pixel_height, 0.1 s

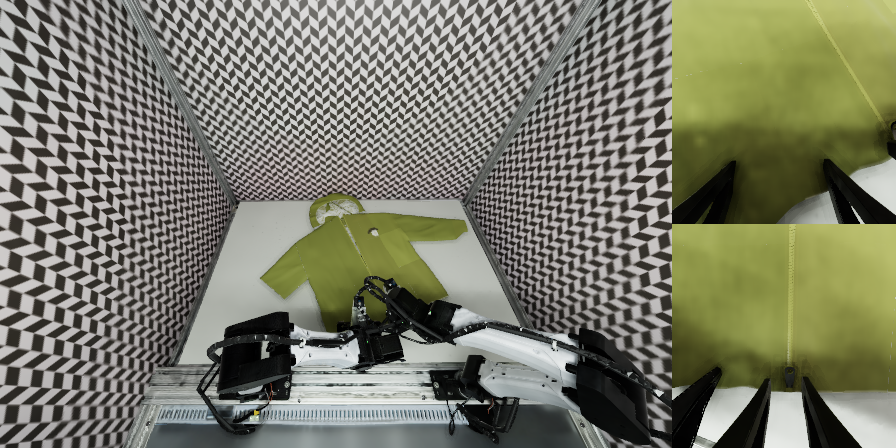R 183 755 226, -16 92 37, 92 0 39, 32. L 63 770 200, 3 79 62, 100 -4 1, 85. Camera 797, -1 78 63, 100 1 0

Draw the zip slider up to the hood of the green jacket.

R393313037501501500499 L357326016498500503499
